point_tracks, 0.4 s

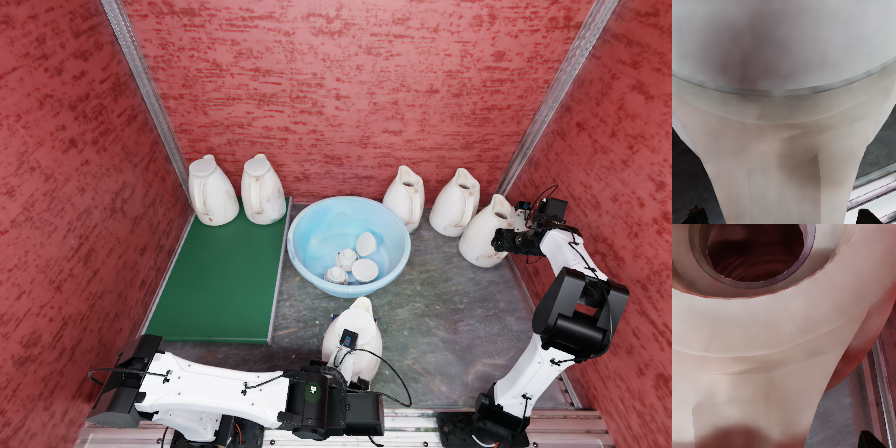R 516 60 939, 4 13 99, 99 11 -6, 67. L 12 323 665, 21 10 97, 93 28 -23, 68. Camera 867, 3 -67 -74
0: (529.2, 240.7, 0.820)
1: (491.6, 242.1, 0.942)
2: (521.2, 245.3, 0.937)
10: (328.6, 400.3, 0.548)
11: (361.3, 383.2, 0.655)
12: (322.8, 366.8, 0.675)

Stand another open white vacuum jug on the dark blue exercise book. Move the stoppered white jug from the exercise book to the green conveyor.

0: (525.8, 239.6, 0.832)
1: (488.5, 241.1, 0.953)
2: (517.9, 244.2, 0.949)
10: (333.9, 396.9, 0.556)
11: (363.7, 379.4, 0.665)
12: (325.2, 364.3, 0.683)
